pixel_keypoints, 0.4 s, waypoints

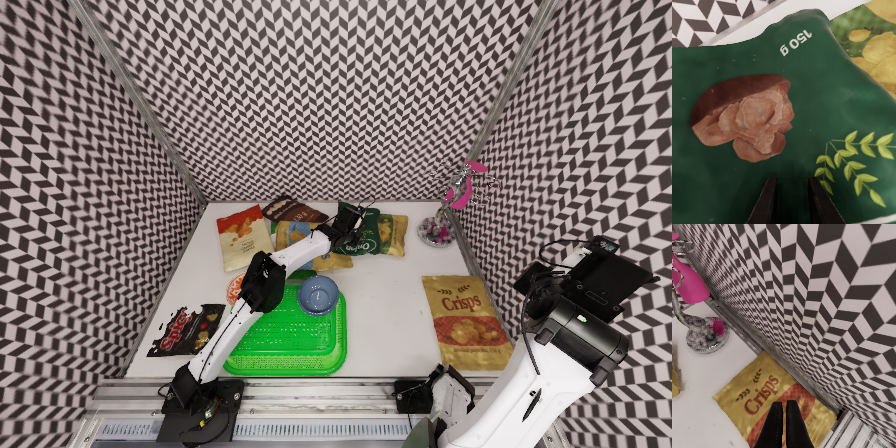R 432 116 479, 59 -7 81, 70 55 -46, 1. L 71 35 949, 34 -3 94, 83 48 -29, 21. Camera 793, -1 -64 -77

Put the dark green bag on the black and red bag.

R721613500707580497714587503 L508517500520516503515511497
